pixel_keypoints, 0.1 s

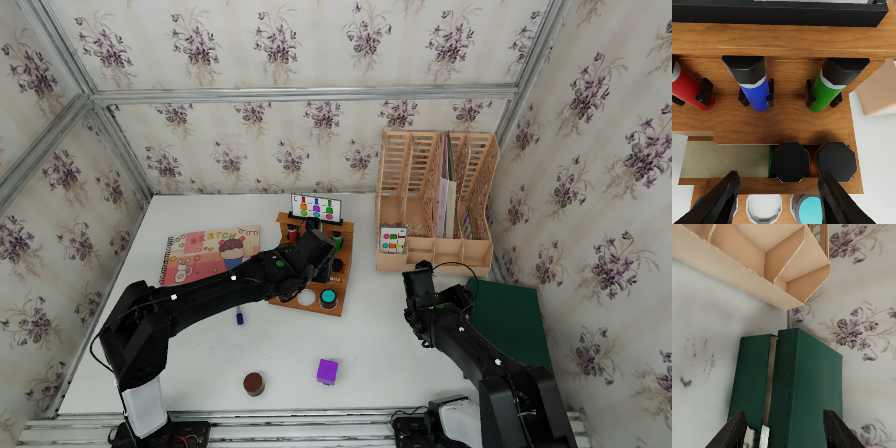R 304 188 847, 70 -4 72, 60 -52 -61, 51. L -53 92 877, 16 -8 98, 98 13 -15, 57. Camera 873, 0 -65 -76

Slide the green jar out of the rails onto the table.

R599629500610622503635604497 L470572528496563524465554524
